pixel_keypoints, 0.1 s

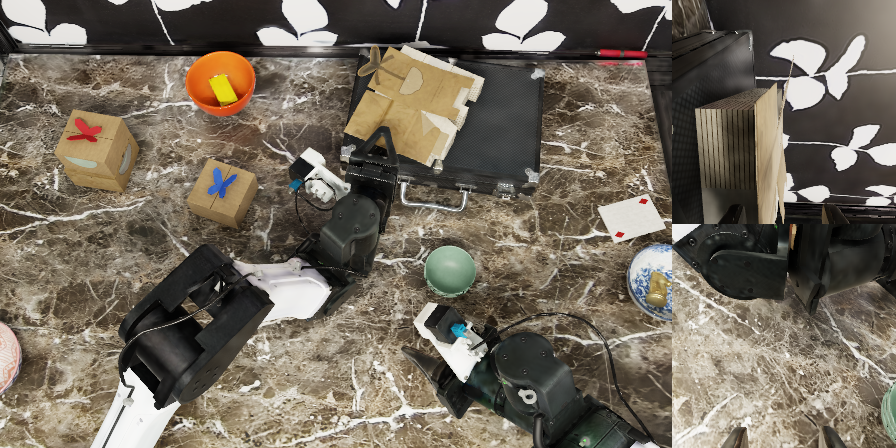R 106 148 839, -67 -31 68, 63 -71 31, 36. L 66 -113 951, 25 -87 43, -1 -45 -89, 40. Camera 939, -2 -40 -92

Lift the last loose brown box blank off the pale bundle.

R663743500572699501596653499 L524488507546366513544398507
